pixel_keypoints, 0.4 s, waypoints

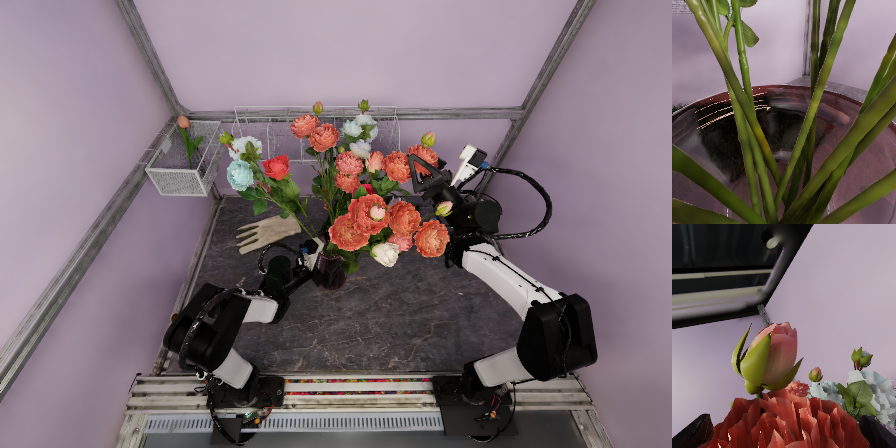R 183 -154 624, -60 -79 -10, 39 -40 83, 85. L -17 92 844, 76 -46 47, 65 59 -48, 85. Camera 880, 0 -63 -78

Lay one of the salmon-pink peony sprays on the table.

R610462500576405510583394493 L463575500505557503485528496
